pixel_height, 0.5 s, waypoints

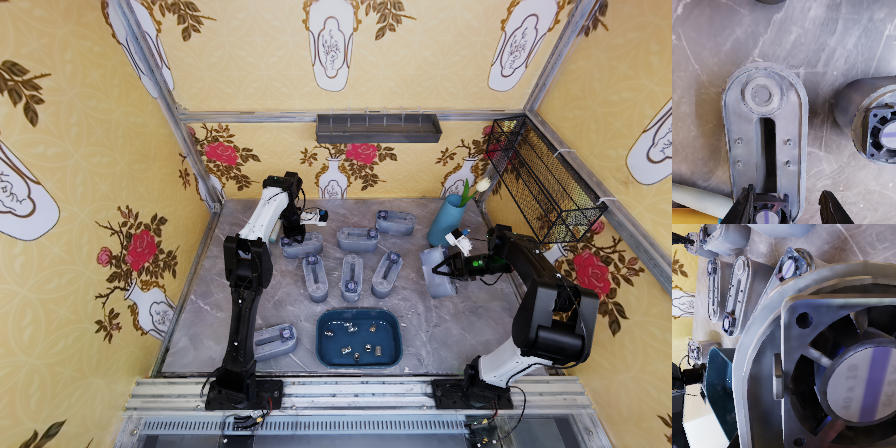R 296 734 432, -76 61 20, 65 73 21, 24. L -137 769 597, 15 99 4, 16 2 -99, 41. Camera 886, -1 76 64, 100 1 0

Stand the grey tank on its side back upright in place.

R436257163514441439476 L301238107497502498501
